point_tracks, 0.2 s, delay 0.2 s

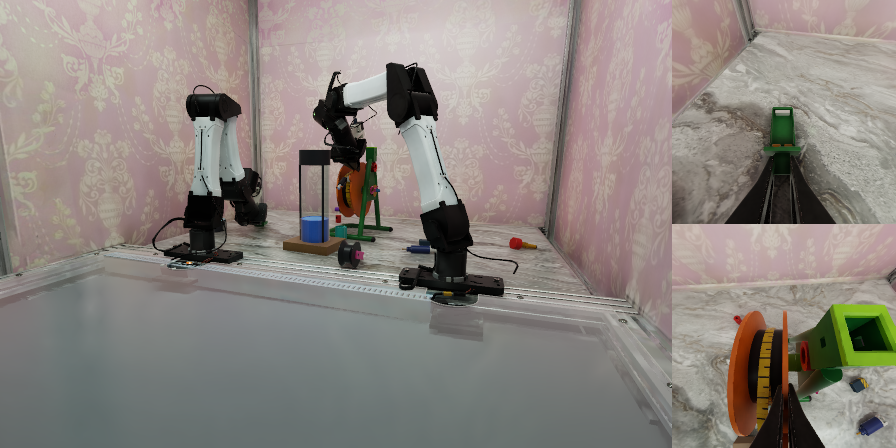R 62 -172 1195, 34 57 75, 89 5 -44, 5. L -274 -8 1368, 8 36 93, 100 3 -9, 15. Camera 273, 0 -98 -19
0: (343.5, 139.1, 1.105)
1: (352.7, 167.8, 1.201)
2: (360.1, 167.7, 1.190)
10: (247.8, 207.9, 1.257)
11: (262.5, 221.8, 1.366)
12: (252.7, 221.6, 1.370)

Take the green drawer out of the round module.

0: (343.5, 139.2, 1.105)
1: (353.4, 167.9, 1.200)
2: (359.4, 167.8, 1.191)
10: (247.9, 207.9, 1.258)
11: (264.5, 221.9, 1.367)
12: (250.9, 221.5, 1.371)
